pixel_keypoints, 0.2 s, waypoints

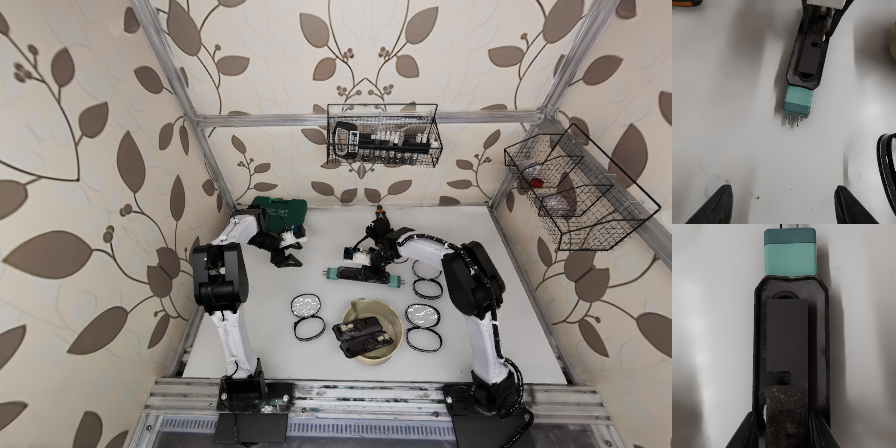R 99 174 969, -40 56 73, 17 -73 66, 31. L -126 106 942, 71 42 56, 8 74 -66, 65. Camera 887, -4 -66 -75

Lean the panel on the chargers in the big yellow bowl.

R555540447533570462536554454 L434526501464564497464530504
